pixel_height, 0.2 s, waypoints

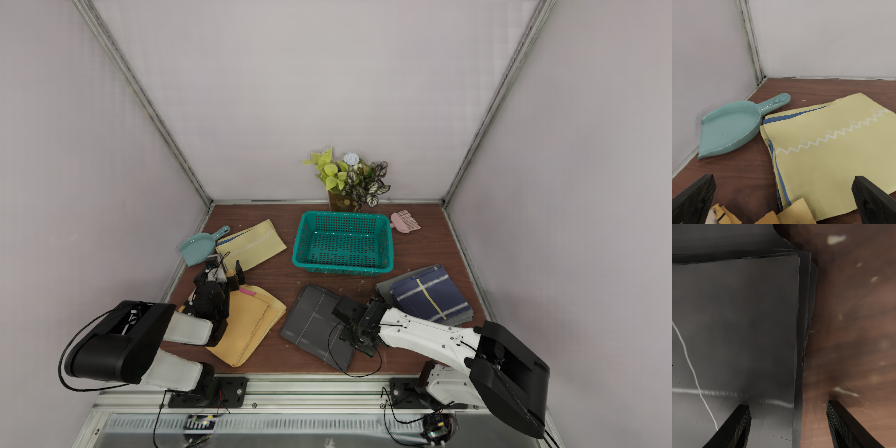R 51 777 182, -12 99 6, 88 14 -46, 54. L -406 700 402, -31 18 93, 95 12 29, 96. Camera 798, -1 76 65, 100 1 0

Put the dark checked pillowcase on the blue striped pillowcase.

R356341014499500499460 L222267098
